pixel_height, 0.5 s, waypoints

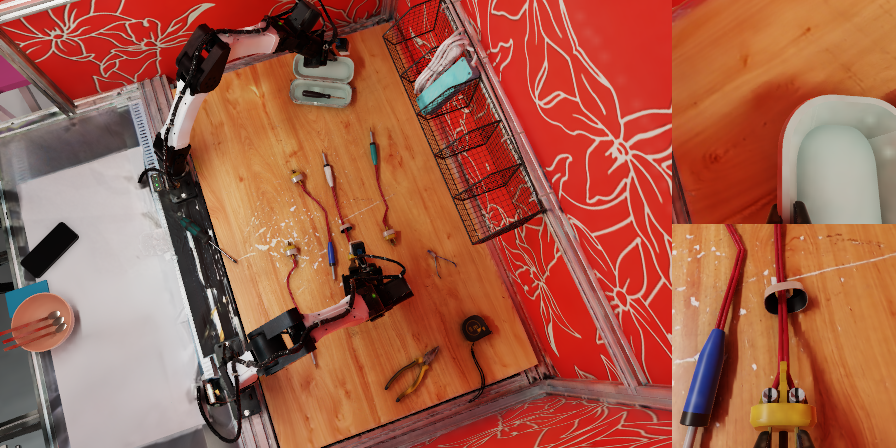R 60 1347 254, -19 68 71, 97 2 23, 14. L -2 1349 872, 64 75 14, -11 27 -96, 5. Camera 1400, 1 97 26, 100 -1 0

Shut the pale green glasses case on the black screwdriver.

R356263054500500500494 L332058078540500496496
